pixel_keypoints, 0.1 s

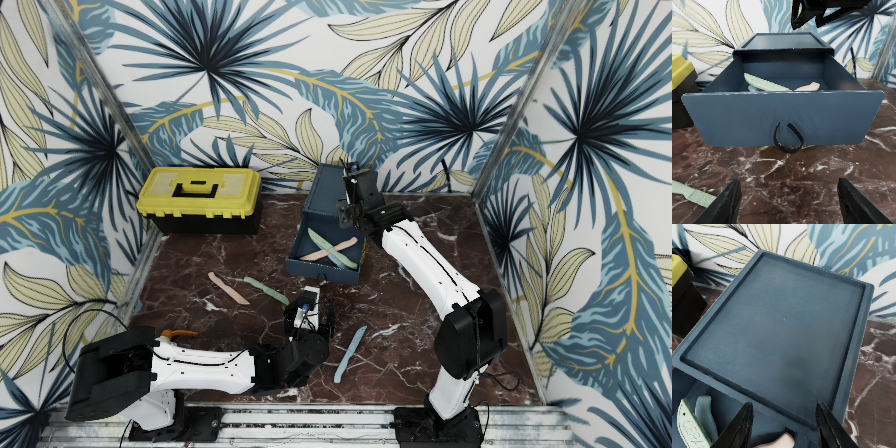R 41 -44 858, -16 -18 97, 97 -18 13, 43. L -46 180 785, 20 -63 75, 98 17 -12, 68. Camera 920, 1 -61 -79

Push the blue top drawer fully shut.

R532466541519456545544460529 L467681500500618500462607500
